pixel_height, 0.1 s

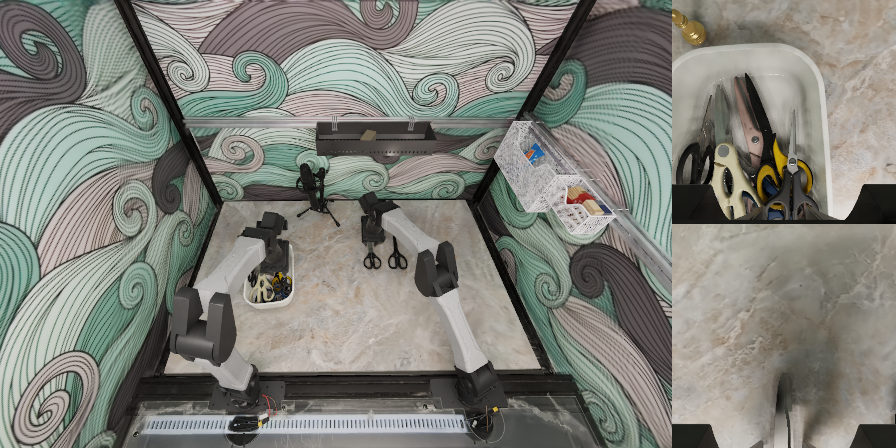R 134 862 624, -3 92 39, 100 2 1, 32. L -189 781 448, -1 94 35, 100 -1 6, 35. Camera 878, 0 76 65, 100 0 0

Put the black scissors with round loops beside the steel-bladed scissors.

R370241031503500502499 L283278061495505498499
